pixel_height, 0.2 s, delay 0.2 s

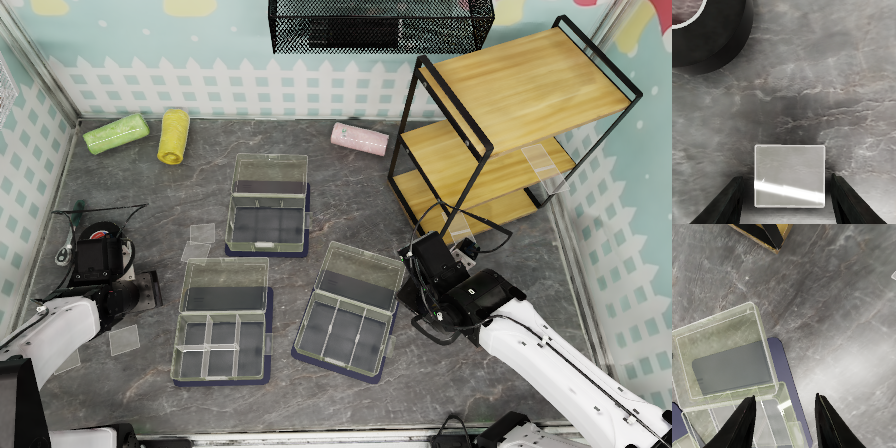R 180 747 259, -2 93 36, 80 24 -55, 43. L -353 849 298, -10 91 41, 97 0 24, 63. Camera 863, 4 88 47, 100 -4 0

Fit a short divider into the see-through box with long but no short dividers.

R420298116500500500499 L140291009502501500501
